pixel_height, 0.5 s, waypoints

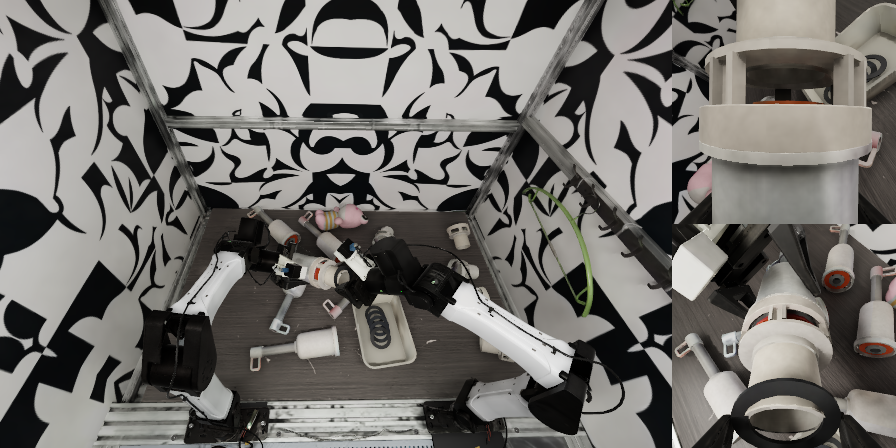R 51 630 357, -62 68 40, 55 1 83, 63. L -57 690 426, 89 44 11, -20 60 -77, 71. Camera 900, 3 76 65, 100 -4 0

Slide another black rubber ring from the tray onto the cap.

R347283253484512521490 L308268209500500501487
